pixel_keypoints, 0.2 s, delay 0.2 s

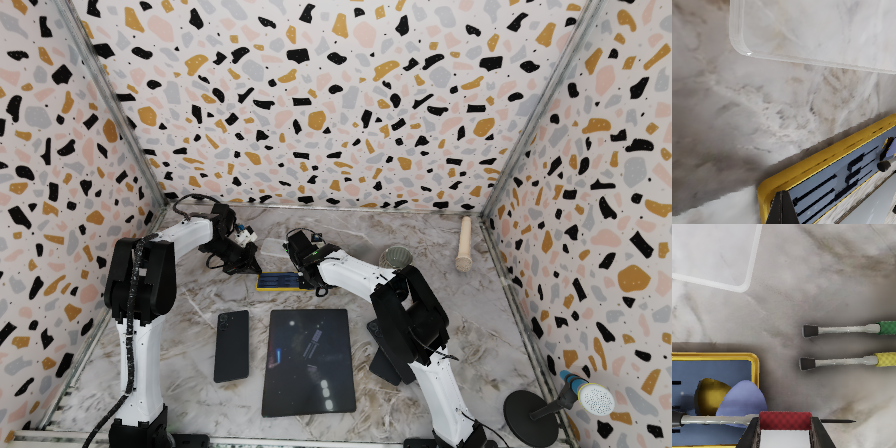R -46 156 932, 1 25 97, 100 -4 0, 29. L -229 137 960, 53 54 65, 85 -38 -37, 0. Camera 831, 3 -68 -74

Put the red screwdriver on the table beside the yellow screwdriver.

R508571491497576491511575495 L393543504425572504420574504
